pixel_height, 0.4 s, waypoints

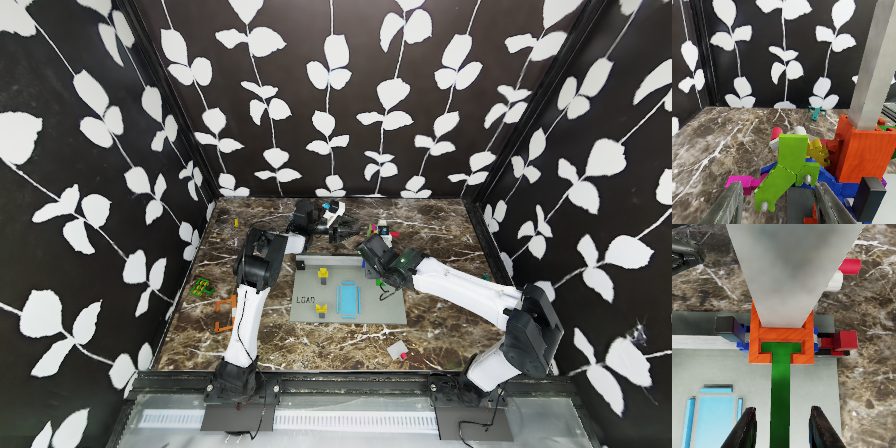R 142 724 437, 3 79 62, 100 -3 -1, 32. L 72 723 578, 100 0 -3, -3 -5 -100, 46. Camera 883, 1 77 63, 100 -1 0

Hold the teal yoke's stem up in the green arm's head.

R381260191506501503501 L355228159500500500501
